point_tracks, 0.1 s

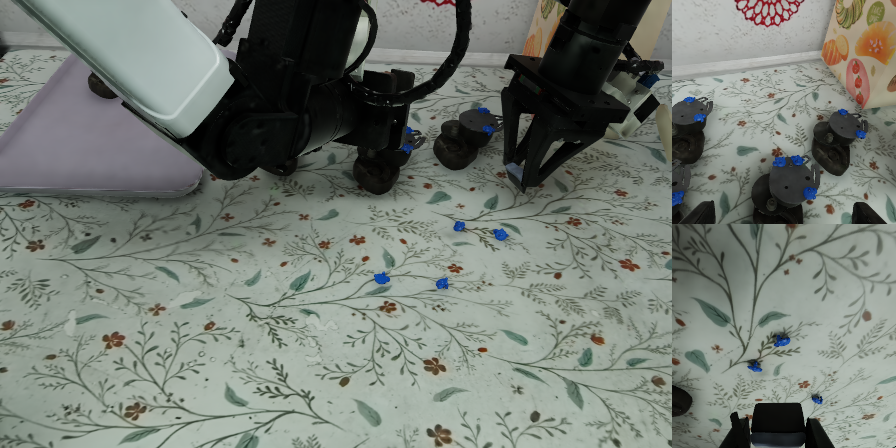R 185 -59 566, -25 78 57, 35 62 -70, 29. L 31 -130 583, 39 -30 87, 92 23 -33, 73. Camera 413, 3 -76 -65
0: (585.9, 45.1, 0.498)
1: (511.4, 149.9, 0.583)
2: (540.7, 177.4, 0.549)
10: (317.0, 109.2, 0.479)
11: (410.8, 101.6, 0.568)
12: (324.6, 87.3, 0.599)

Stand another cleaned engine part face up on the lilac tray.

0: (585.9, 45.1, 0.498)
1: (519.7, 157.8, 0.573)
2: (531.6, 169.0, 0.559)
10: (319.1, 177.2, 0.512)
11: (401.8, 173.4, 0.609)
12: (321.1, 151.4, 0.635)
